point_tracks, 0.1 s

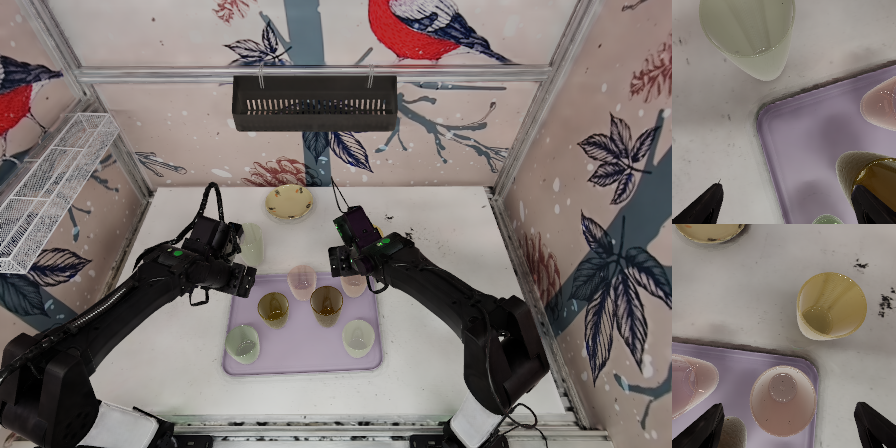R 50 81 878, -8 8 99, 98 -15 9, 88. L -240 126 862, 11 22 97, 96 22 -16, 87. Camera 881, 0 -64 -77
0: (365.3, 258.8, 0.759)
1: (334.7, 261.5, 0.873)
2: (379.2, 254.5, 0.883)
10: (211.4, 272.8, 0.746)
11: (254.9, 283.3, 0.854)
12: (212.8, 272.2, 0.871)

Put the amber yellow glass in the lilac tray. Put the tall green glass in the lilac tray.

0: (368.7, 253.9, 0.785)
1: (337.1, 256.3, 0.898)
2: (381.4, 249.6, 0.910)
10: (214.3, 256.3, 0.764)
11: (258.0, 267.3, 0.871)
12: (216.7, 256.8, 0.890)
